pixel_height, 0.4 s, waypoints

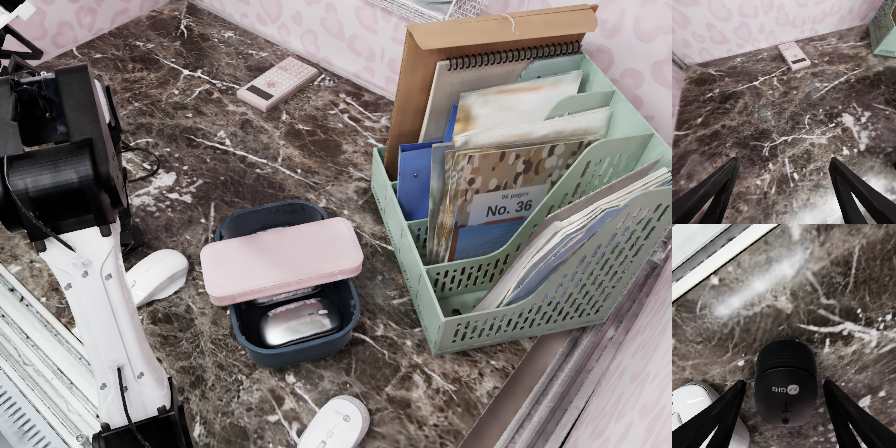R -337 668 550, -20 98 -6, -35 -1 94, 77. L -471 538 799, 68 61 40, 50 1 -87, 89. Camera 691, 1 75 66, 100 -1 0

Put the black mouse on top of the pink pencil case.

R107239023500500500470 L040068154500500500500
